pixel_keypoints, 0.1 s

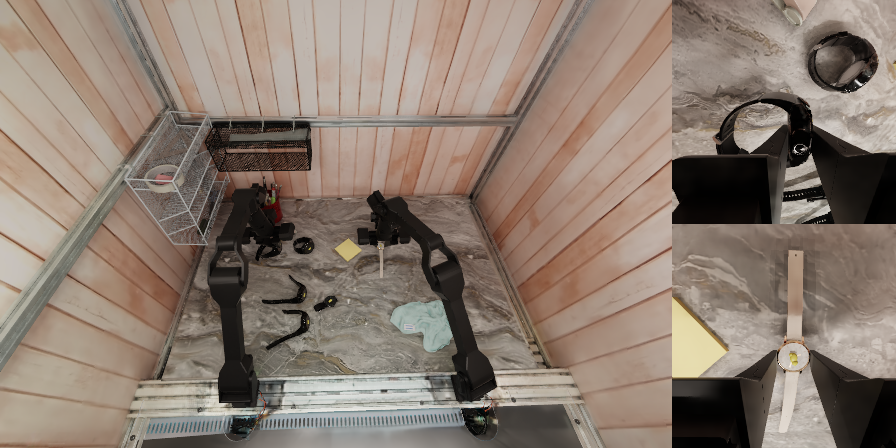R 169 80 1036, -1 54 84, 100 -2 3, 26. L -214 77 968, 24 62 75, 97 -10 -23, 14. Camera 892, 0 -63 -78

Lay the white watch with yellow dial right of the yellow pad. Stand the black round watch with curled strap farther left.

R548509508541534508546533507 L423500544441529544436530539
